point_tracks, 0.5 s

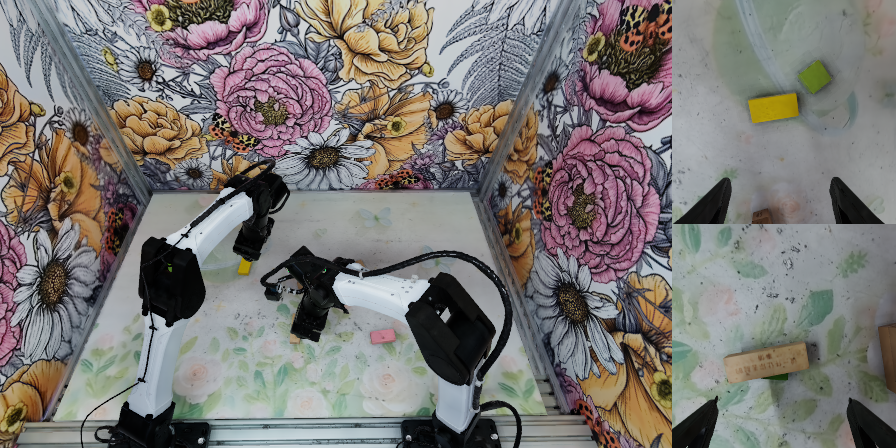R -73 225 871, -32 52 79, 21 -77 60, 93. L -220 60 958, -23 51 83, 24 -80 55, 72. Camera 884, 0 -65 -76
0: (320.1, 298.9, 0.776)
1: (299.5, 339.1, 0.837)
2: (311.6, 295.9, 0.905)
10: (255.2, 223.8, 0.859)
11: (259.8, 232.6, 0.984)
12: (246.9, 261.4, 0.933)

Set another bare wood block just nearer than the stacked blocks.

0: (310.2, 300.4, 0.786)
1: (294.8, 344.1, 0.841)
2: (300.3, 300.1, 0.912)
10: (252.7, 227.4, 0.883)
11: (253.0, 239.7, 1.004)
12: (243.5, 267.7, 0.944)
